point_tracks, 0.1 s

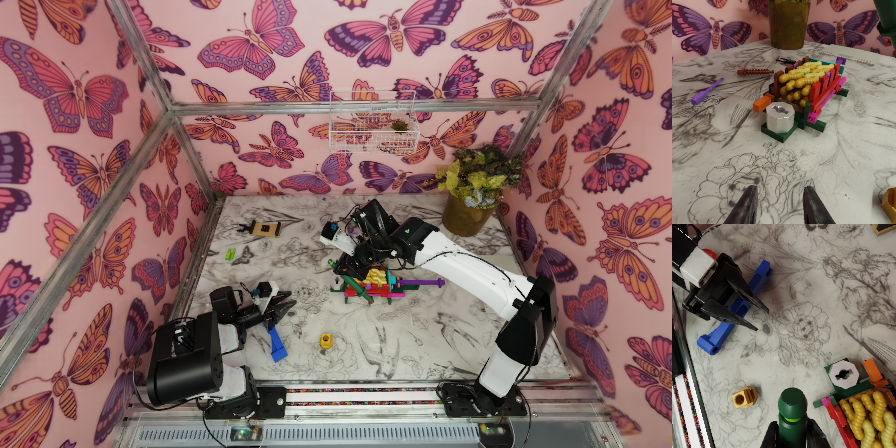R 9 114 753, -61 42 67, 37 -60 71, 13. L -135 219 849, 84 -28 46, 52 63 -57, 32. Camera 885, -2 -63 -78
0: (371.6, 251.8, 0.672)
1: (336.9, 272.7, 0.741)
2: (341.6, 263.7, 0.764)
10: (249.4, 316.8, 0.794)
11: (293.6, 306.1, 0.834)
12: (285.9, 292.2, 0.864)

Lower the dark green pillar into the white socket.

0: (377.9, 243.4, 0.674)
1: (334.8, 257.4, 0.729)
2: (336.6, 251.6, 0.743)
10: (249.1, 315.9, 0.792)
11: (293.5, 305.3, 0.830)
12: (286.1, 291.1, 0.858)
